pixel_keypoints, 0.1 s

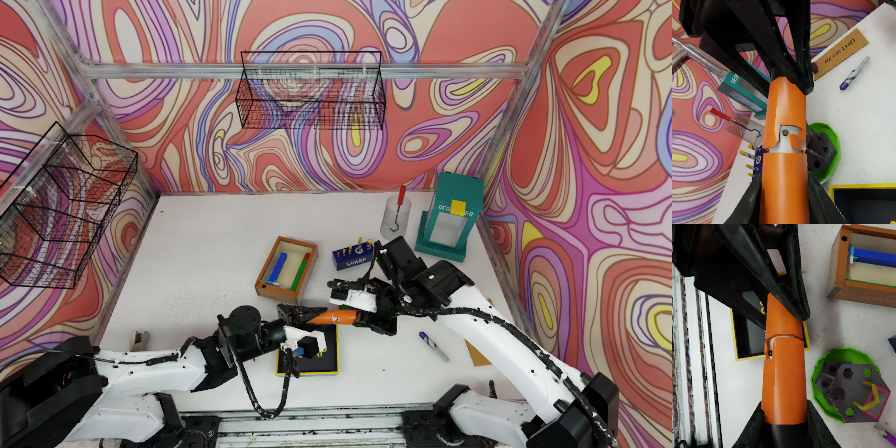R 48 200 721, -54 46 70, 14 -78 61, 28. L -30 207 744, 88 -21 43, 16 98 15, 28. Camera 874, 0 -64 -77

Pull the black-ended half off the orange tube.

R577612518539642532540628508 L430672518480649527480636534
